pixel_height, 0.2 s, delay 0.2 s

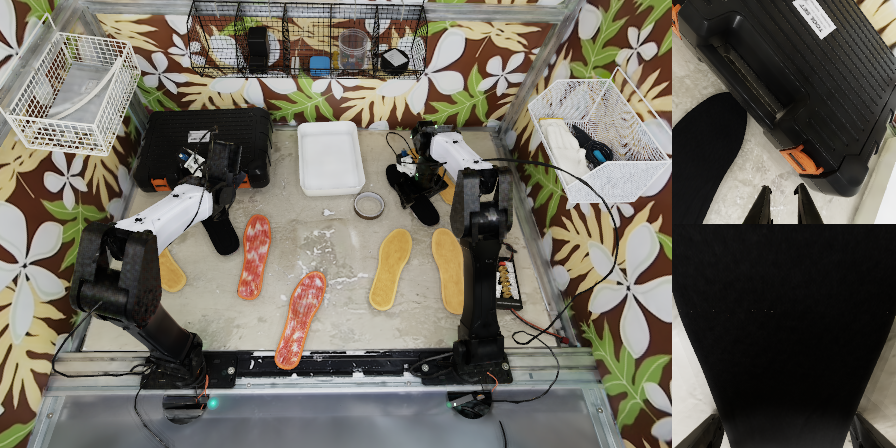R 253 858 606, 1 100 -1, 90 0 44, 78. L -266 740 576, -24 68 69, 61 -45 66, 16. Camera 871, 2 85 52, 100 -2 0

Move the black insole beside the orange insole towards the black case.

R417201009499501499492 L230181118472473472495
